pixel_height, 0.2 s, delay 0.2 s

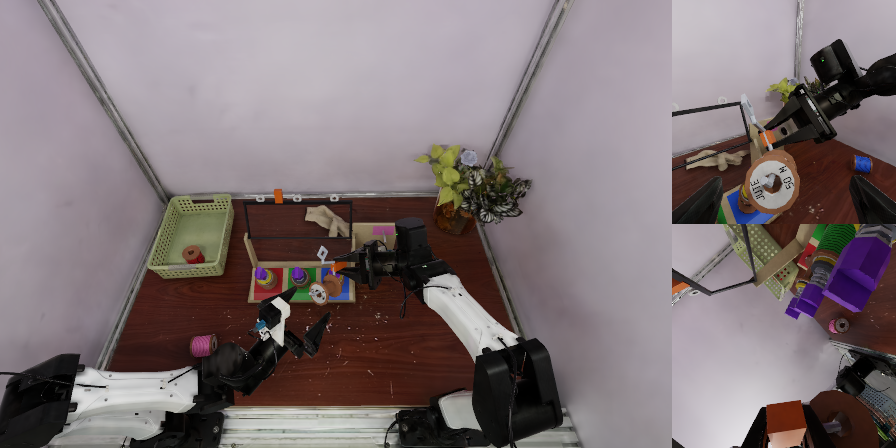R 3 658 414, -92 33 19, 12 73 -67, 21. L -65 626 297, 63 -11 77, 77 -3 -64, 90. Camera 900, -1 77 63, 100 1 0

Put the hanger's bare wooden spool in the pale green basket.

R339265250501496502479 L308305274500500500501
